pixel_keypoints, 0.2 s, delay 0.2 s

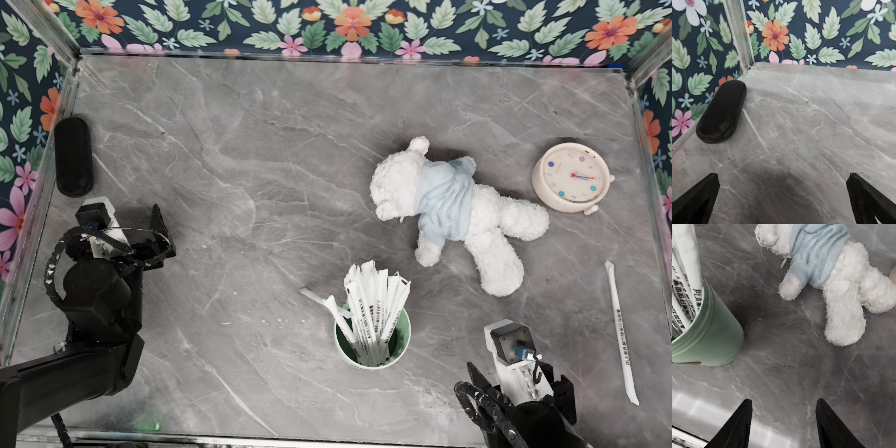R 196 180 555, -17 -36 92, 94 -32 5, 47. L -341 -10 712, -22 -79 57, 97 -19 12, 96. Camera 762, -1 -31 -95

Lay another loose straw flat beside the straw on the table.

R634870478567729445624706437 L287586500
